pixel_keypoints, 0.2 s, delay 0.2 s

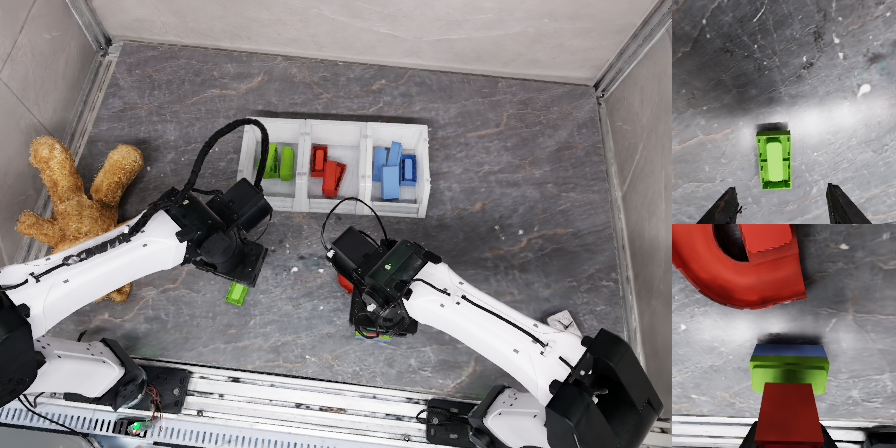R 69 164 793, -5 43 90, 99 14 -2, 31. L -167 76 831, 4 32 95, 94 30 -15, 56. Camera 878, 2 -39 -92

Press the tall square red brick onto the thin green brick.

R550619509530643511553647510 L383546514419590510377570507
